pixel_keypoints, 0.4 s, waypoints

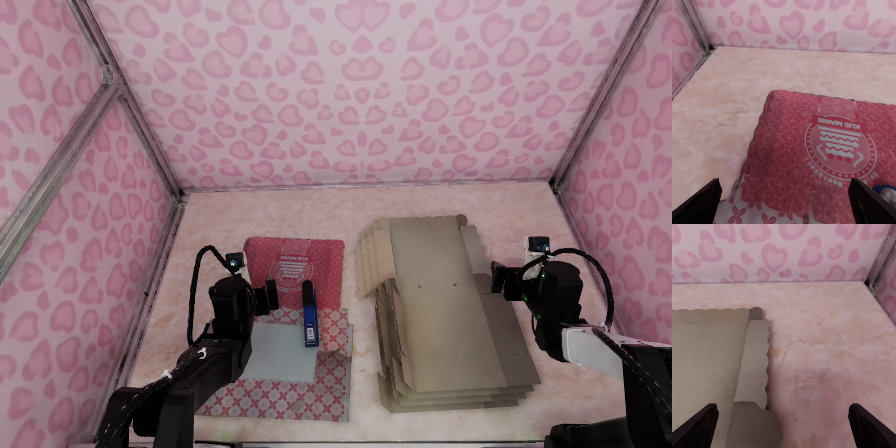R 411 95 914, 1 -44 90, 100 -1 -2, 89. L -200 134 914, -7 -39 92, 99 -12 2, 89. Camera 897, -5 -63 -78

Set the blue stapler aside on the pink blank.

R711583486655562491700564508 L425612479455594494410603491
